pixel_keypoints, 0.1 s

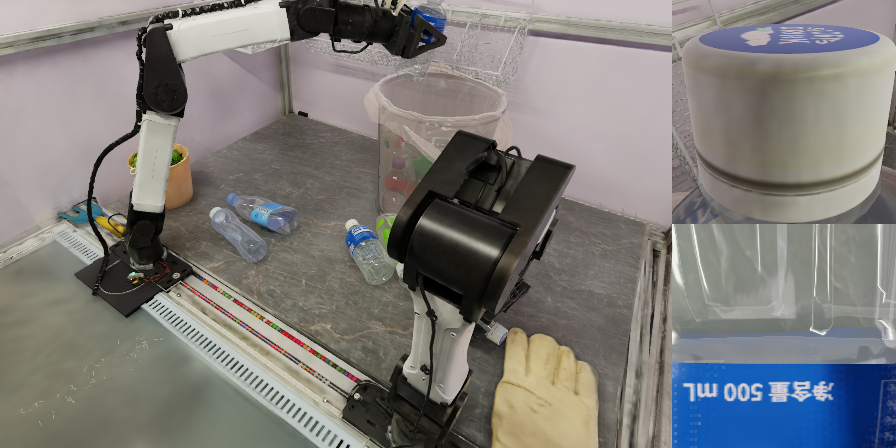R 248 163 679, 1 68 73, 77 -47 43, 91. L 174 -354 722, 94 -4 34, 28 68 -68, 61. Camera 577, 0 -78 -63

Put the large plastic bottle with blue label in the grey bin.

R659582507626660517651626491 L546227522609232531598224497
